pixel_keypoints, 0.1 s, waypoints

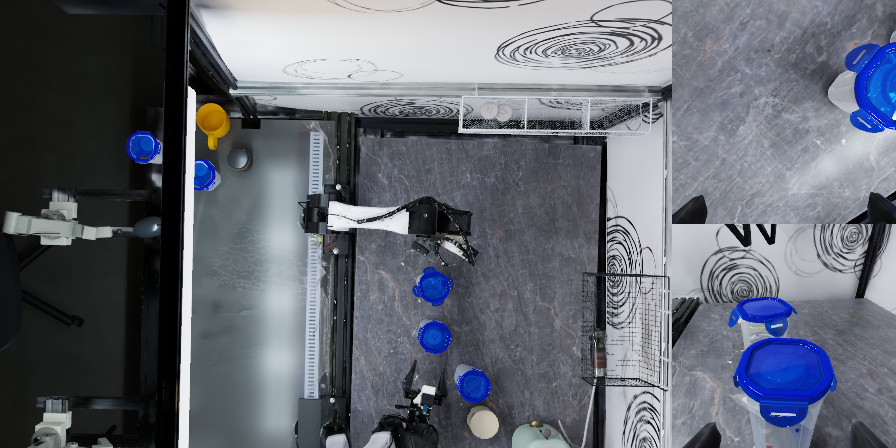R 248 384 1849, 22 -97 11, 98 21 -4, 73. L 272 34 1777, 30 23 93, -59 81 -1, 94. Camera 2016, -1 -2 -100

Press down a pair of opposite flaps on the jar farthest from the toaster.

R580787513573715511604726511 L597503500591548500619491500
